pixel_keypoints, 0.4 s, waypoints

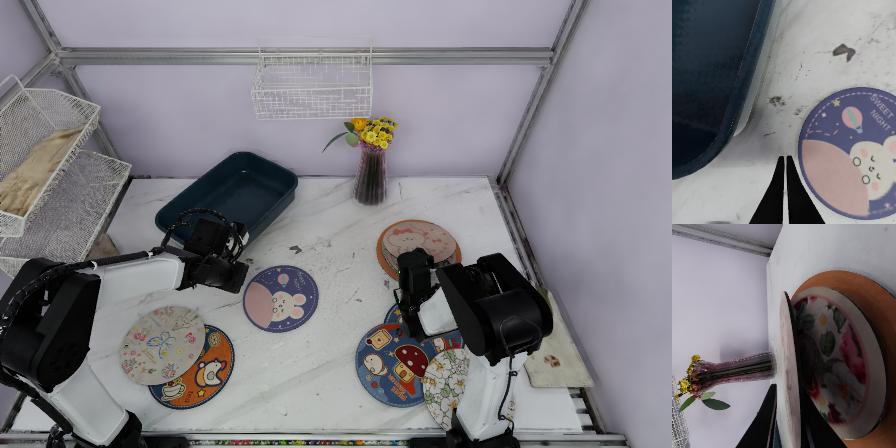R 199 75 932, 24 -47 85, 3 88 48, 18. L -233 123 918, 17 21 96, 94 26 -22, 0. Camera 824, 0 -64 -76

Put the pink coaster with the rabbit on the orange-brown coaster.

R581603486585557500584582495 L378570500
